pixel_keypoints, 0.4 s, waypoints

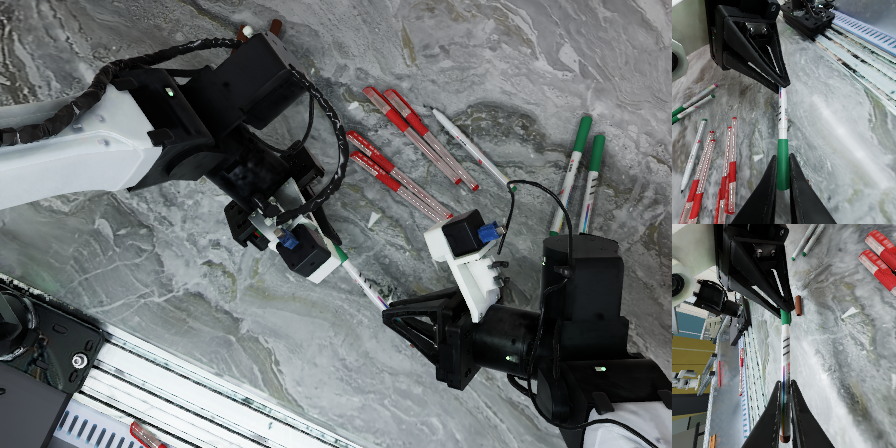R 62 90 669, -83 -12 54, 55 -33 77, 9. L -10 17 683, 61 57 55, -74 66 13, 11. Camera 746, 0 -14 -99

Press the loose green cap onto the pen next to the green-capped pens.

R681643484555602483564585471 L417435485494567468509548469
